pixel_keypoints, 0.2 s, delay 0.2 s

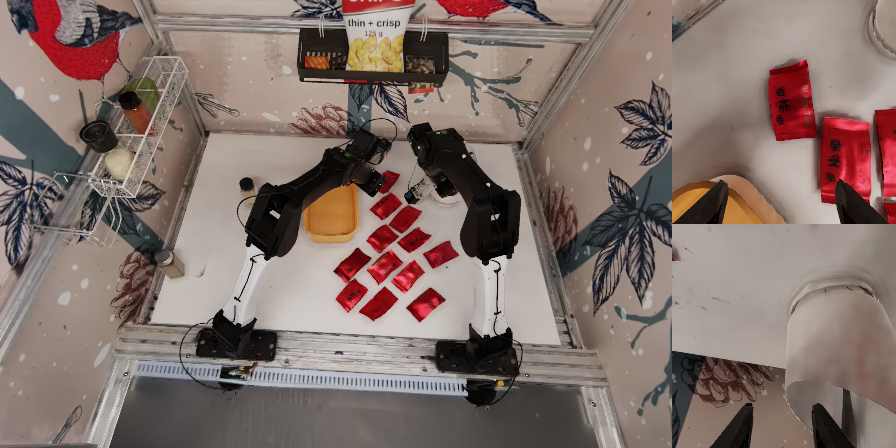R 328 -107 1035, 53 28 80, -34 -80 50, 36. L 102 -136 1089, 35 3 94, 72 63 -29, 70. Camera 974, 0 -51 -86

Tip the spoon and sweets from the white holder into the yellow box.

R604415499622445499614427494 L500418480524442485497418485
